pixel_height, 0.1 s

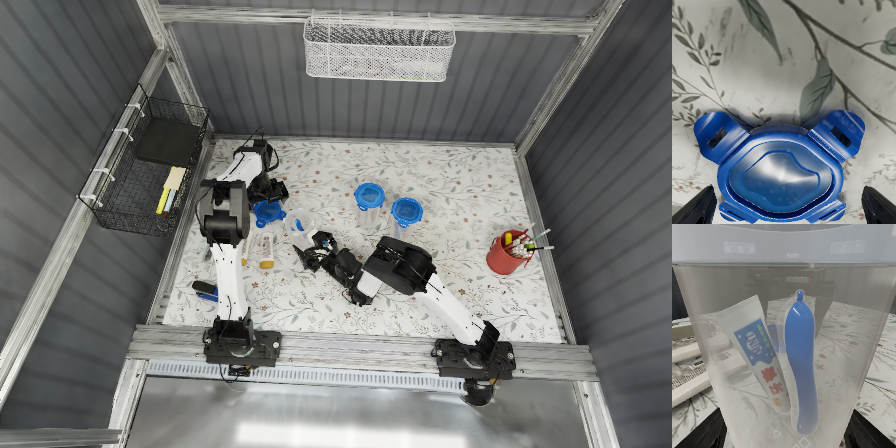R -103 959 504, -71 2 70, 70 -1 71, 71. L -232 971 637, 0 100 1, 92 0 39, 96. Camera 1001, -1 86 50, 100 1 0

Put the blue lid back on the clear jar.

R305240042500500500459 L268209017497500500501
